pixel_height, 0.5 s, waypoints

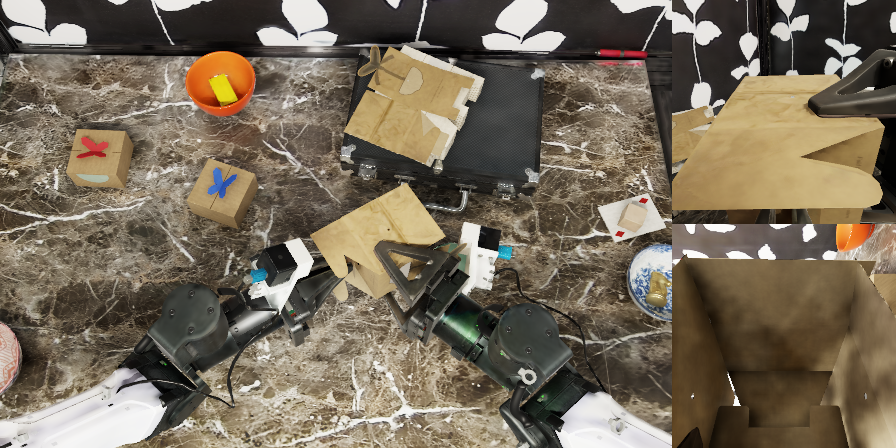R 44 729 267, -76 3 64, 2 100 -3, 83. L -11 731 267, 86 3 51, 51 -1 -86, 10. Camera 939, -2 92 40, 100 2 0

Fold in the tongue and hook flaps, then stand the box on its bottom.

R386266211500500500497 L348266209501499500501
